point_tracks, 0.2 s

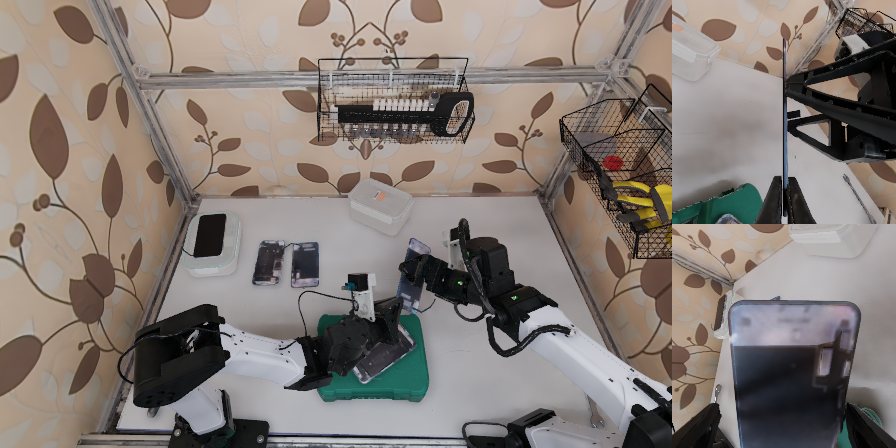R 176 109 827, -58 -9 81, 73 38 56, 90. L 128 165 803, 67 -45 58, 64 -4 -77, 2. Camera 893, -4 -66 -75
0: (464.9, 286.6, 0.729)
1: (401.3, 266.3, 0.796)
2: (432.8, 282.0, 0.858)
10: (360.4, 338.7, 0.733)
11: (400.9, 303.4, 0.794)
12: (392.8, 302.2, 0.811)

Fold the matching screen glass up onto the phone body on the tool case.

0: (472.9, 289.5, 0.719)
1: (406.7, 271.5, 0.784)
2: (438.9, 285.9, 0.847)
10: (355.2, 338.1, 0.732)
11: (396.4, 303.3, 0.794)
12: (389.2, 302.0, 0.809)
